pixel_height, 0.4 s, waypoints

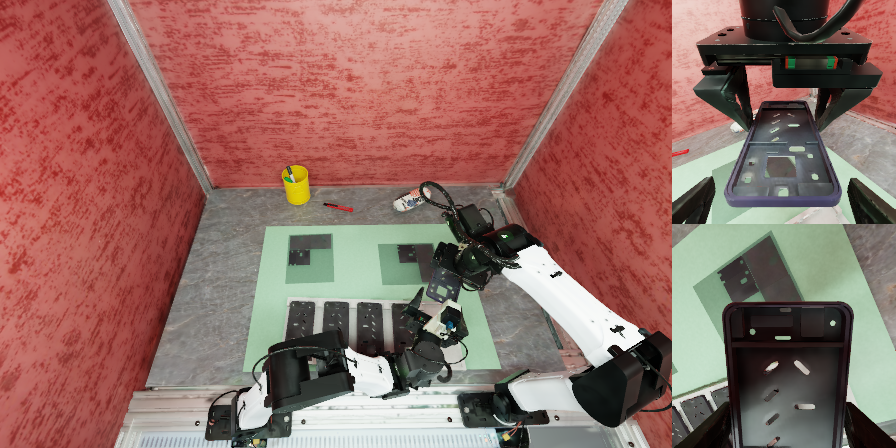R 278 699 382, -4 95 30, 88 17 -43, 74. L 237 709 306, 43 0 90, 89 18 -42, 94. Camera 883, -1 79 61, 100 2 0

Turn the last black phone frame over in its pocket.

R450271184500500500493 L441297174499501498501
